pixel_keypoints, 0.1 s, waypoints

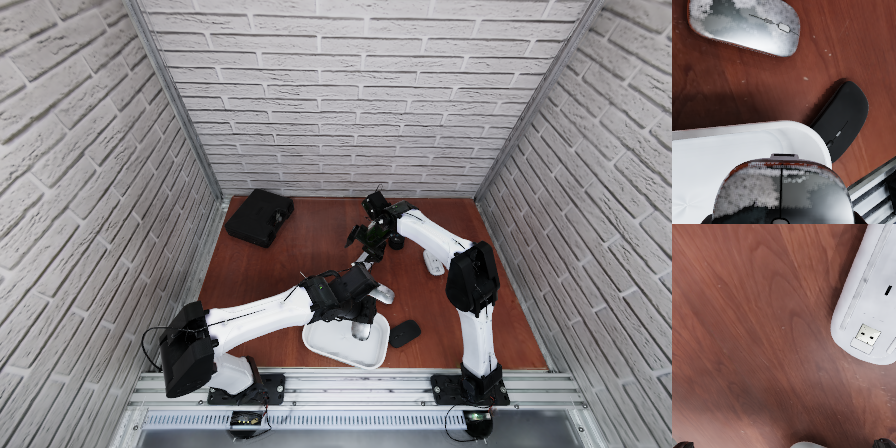R 72 95 906, -46 53 71, 80 59 8, 79. L 77 240 748, 46 37 81, 87 -1 -49, 56. Camera 882, 2 -63 -78

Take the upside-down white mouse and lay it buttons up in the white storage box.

R538519541513538554540565517 L523631506540646525519640500
